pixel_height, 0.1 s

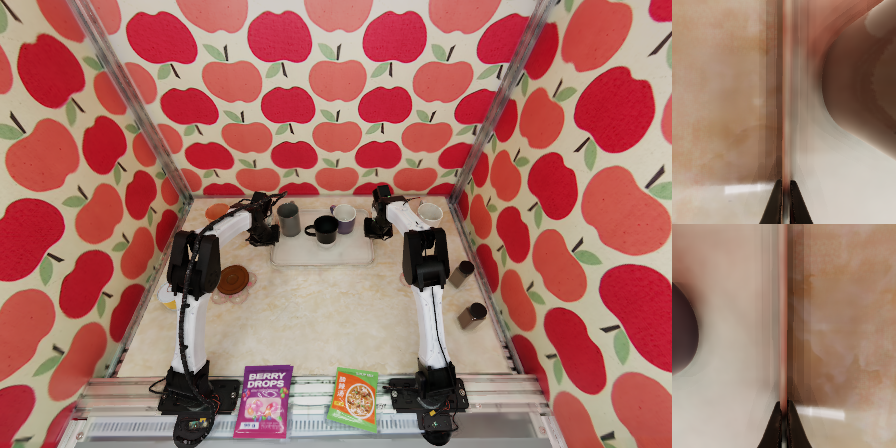R 141 851 644, -19 96 22, 98 19 2, 6. L -231 851 611, 15 96 24, 99 -16 2, 6. Camera 868, 0 77 64, 100 -1 0

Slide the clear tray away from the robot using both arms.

R372231027506502499494 L274237029507500499494
